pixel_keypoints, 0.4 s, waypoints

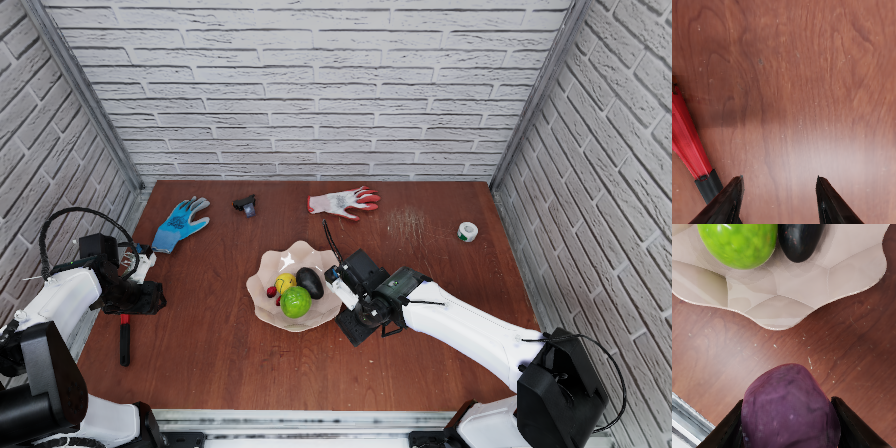R 43 210 801, -23 41 88, 73 -52 44, 53. L -429 184 859, 7 38 92, 100 0 -8, 50. Camera 870, 1 -63 -77

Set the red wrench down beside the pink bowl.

R537627500511656506529633495 L258602498299621503270631482
